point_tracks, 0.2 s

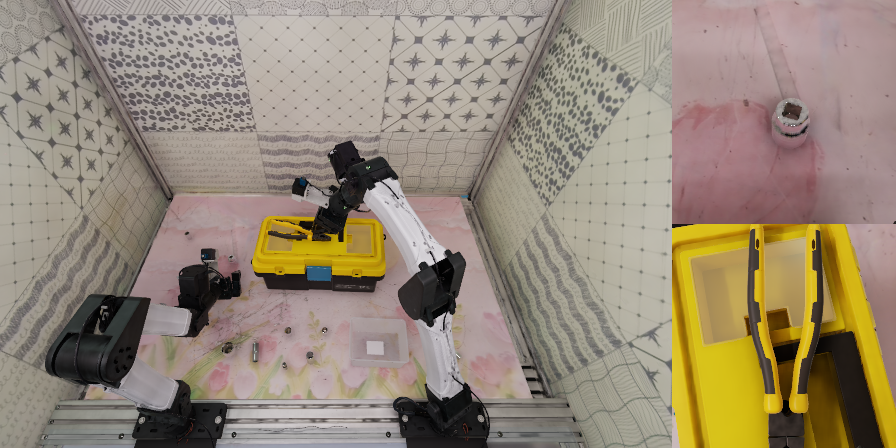R -44 -6 820, -55 41 73, 23 -77 60, 54. L -339 153 957, 1 -30 95, 100 -2 -1, 92. Camera 873, 0 -65 -76
0: (345.5, 199.9, 0.733)
1: (315.0, 232.7, 0.798)
2: (322.6, 210.9, 0.843)
10: (207.0, 295.6, 0.842)
11: (241.4, 274.7, 0.956)
12: (204.0, 275.5, 0.958)

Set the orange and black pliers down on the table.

0: (345.3, 200.0, 0.733)
1: (314.7, 232.9, 0.798)
2: (322.3, 210.9, 0.843)
10: (207.0, 295.5, 0.842)
11: (241.4, 274.6, 0.956)
12: (204.0, 275.5, 0.958)
